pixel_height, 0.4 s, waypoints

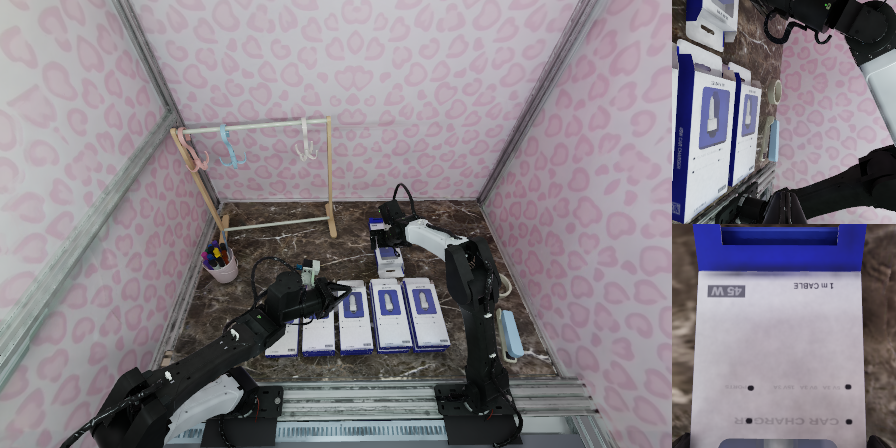R 189 838 615, -4 90 44, 100 0 8, 97. L 26 670 335, 86 28 42, 26 -96 10, 0. Camera 876, 0 77 64, 100 0 0

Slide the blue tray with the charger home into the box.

R386244023498499499501 L346290206500500500500
